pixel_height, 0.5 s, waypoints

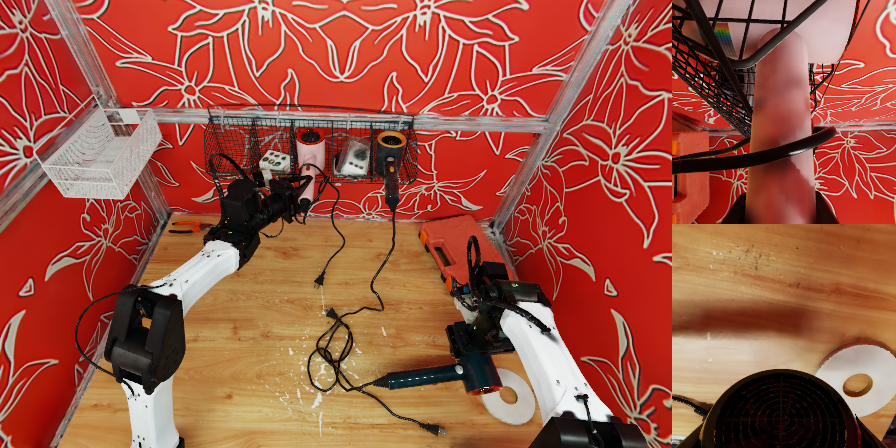R 311 735 309, 4 100 5, 99 -4 11, 73. L -58 545 634, 71 -1 71, 1 -100 -3, 34. Camera 876, 1 73 68, 100 -2 0

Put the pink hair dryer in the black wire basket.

R471350140500500500459 L308185330500500500551
